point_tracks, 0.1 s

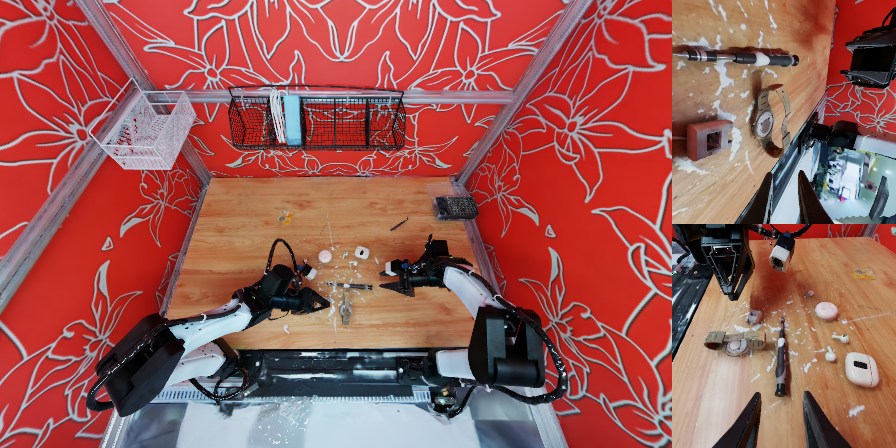R 152 179 772, -87 18 45, 10 -85 51, 33. L -37 252 750, 87 27 41, 49 -41 -77, 22. Camera 850, 1 -51 -86
0: (422.5, 277.1, 0.717)
1: (383.7, 288.1, 0.758)
2: (383.6, 272.0, 0.785)
10: (287.4, 299.4, 0.701)
11: (327.4, 303.8, 0.734)
12: (321.2, 306.0, 0.767)

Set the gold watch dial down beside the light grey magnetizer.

0: (422.5, 277.0, 0.716)
1: (383.3, 287.9, 0.754)
2: (383.2, 271.4, 0.782)
10: (287.4, 299.4, 0.701)
11: (327.4, 303.9, 0.734)
12: (321.2, 306.0, 0.767)
